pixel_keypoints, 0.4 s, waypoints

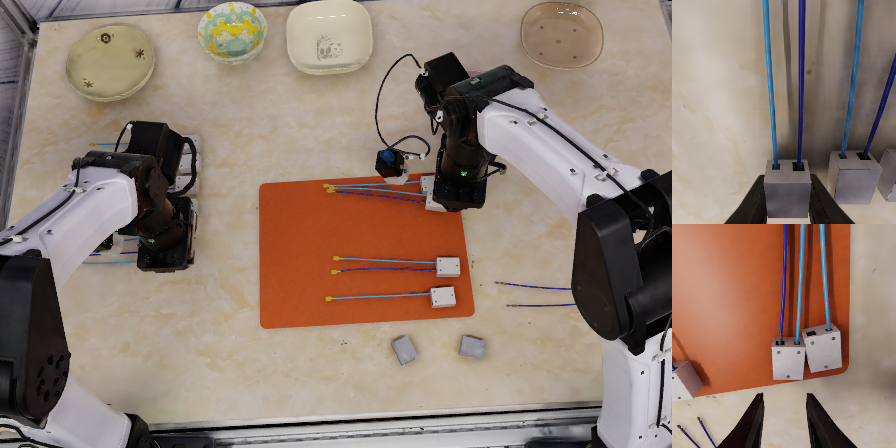R 174 -43 879, 5 38 92, 17 -92 37, 33. L -227 44 885, 5 38 92, -2 -92 38, 24. Camera 853, -4 -37 -93

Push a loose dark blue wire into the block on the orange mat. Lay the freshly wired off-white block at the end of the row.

R630398500616483499619431501 L323495509349531503348550513
